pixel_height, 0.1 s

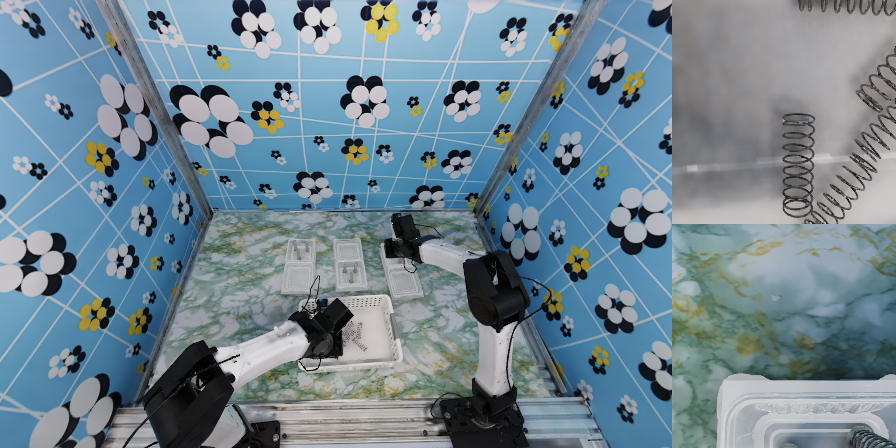R 216 816 607, -7 79 60, 99 0 11, 23. L -14 823 261, 15 97 19, 99 -16 2, 30. Camera 878, 1 75 66, 100 -1 0

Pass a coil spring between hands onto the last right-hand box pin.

R394246074502500500503 L330345030502500498499
